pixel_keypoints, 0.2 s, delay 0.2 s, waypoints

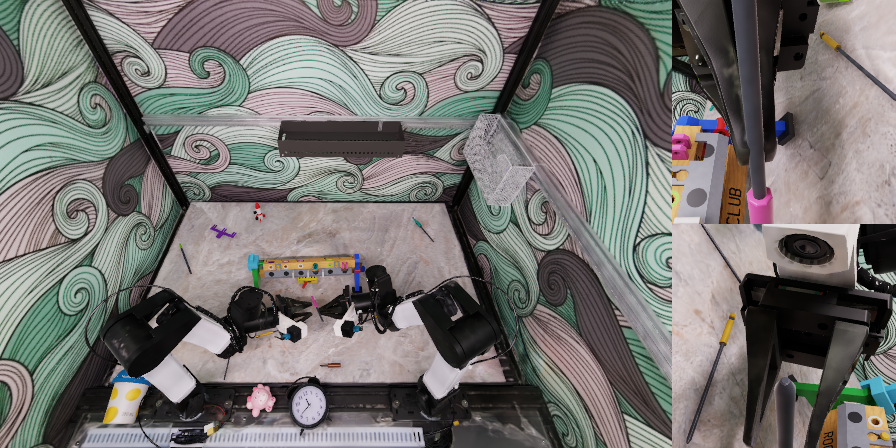R -38 245 820, -97 20 10, -22 -93 -30, 4. L -81 249 844, 89 -7 44, -4 97 22, 31. Camera 896, 1 -65 -76

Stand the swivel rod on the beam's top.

R528618500488632499486625502 L438636507478635506478608502
